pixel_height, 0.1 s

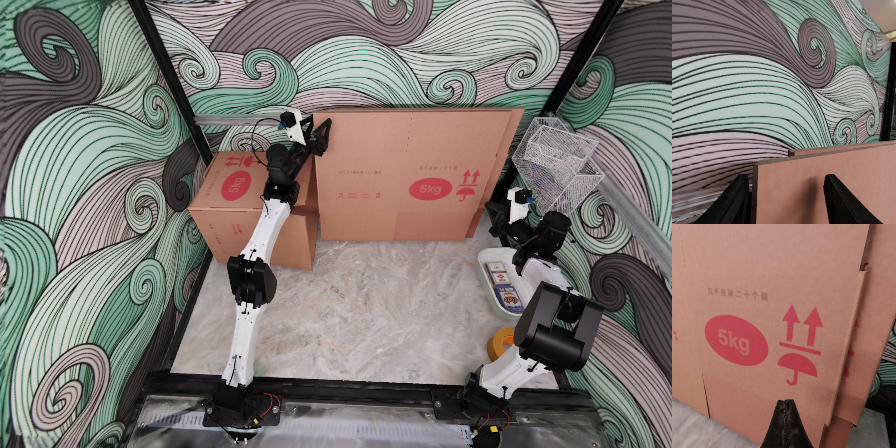R 443 638 591, -40 5 92, 92 0 40, 0. L -55 444 749, 53 -44 72, 76 -12 -63, 54. Camera 911, -2 77 64, 100 2 0

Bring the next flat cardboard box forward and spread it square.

R489205274500500500500 L320121467500500500461
